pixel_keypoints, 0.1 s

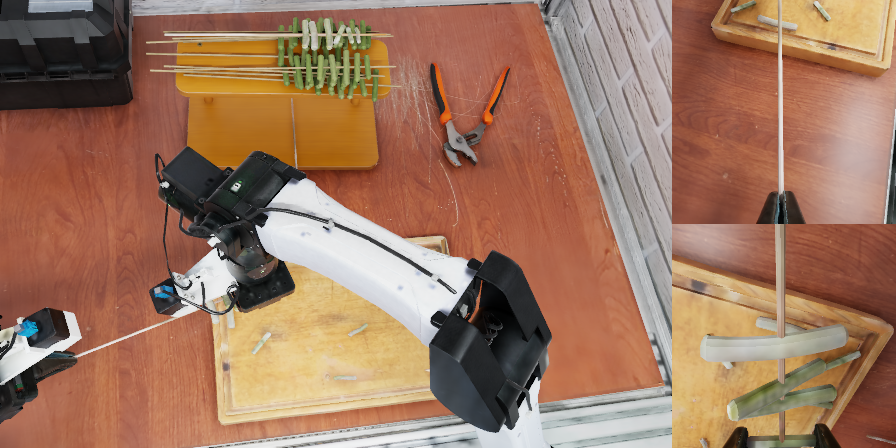R -105 77 797, -11 42 90, -44 -84 33, 34. L -316 159 739, 56 4 83, 42 85 -33, 1. Camera 872, 10 -40 -91

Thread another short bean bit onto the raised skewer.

R411540497418621497403569495 L131727500231713501228694499
